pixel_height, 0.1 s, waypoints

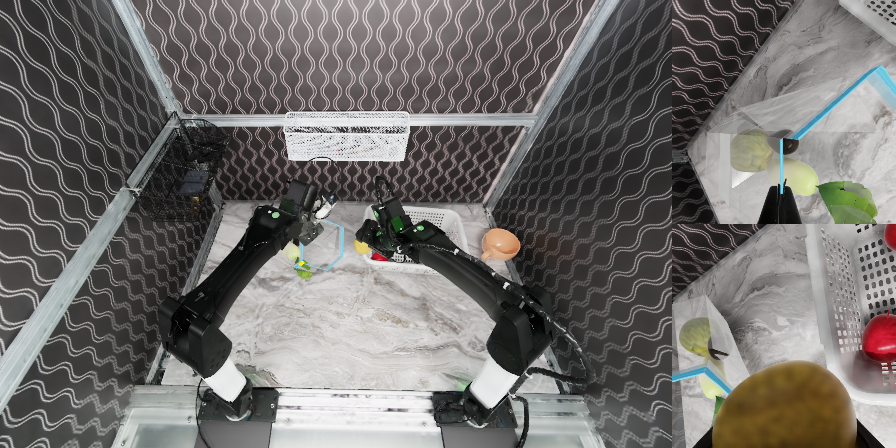R 86 668 496, -33 75 57, 82 53 -22, 65. L -88 612 512, 9 75 66, 65 46 -60, 1. Camera 884, -1 77 64, 100 1 0

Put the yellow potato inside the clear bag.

R345241252478536563495 L308223273500499500499
